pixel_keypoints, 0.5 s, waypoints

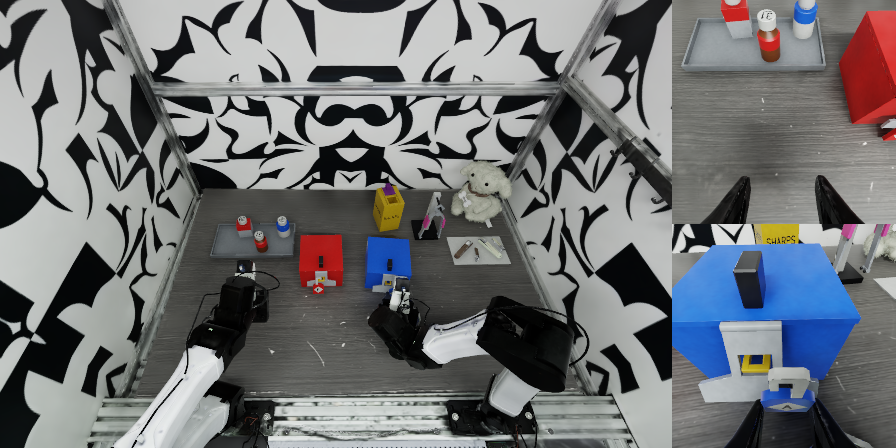R 165 205 920, 8 -44 89, 99 9 -5, 31. L -214 188 851, -2 -14 99, 100 0 2, 46. Camera 892, 1 -63 -78

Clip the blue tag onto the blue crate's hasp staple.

R562645517550600516565602516 L407637500432608500404608500
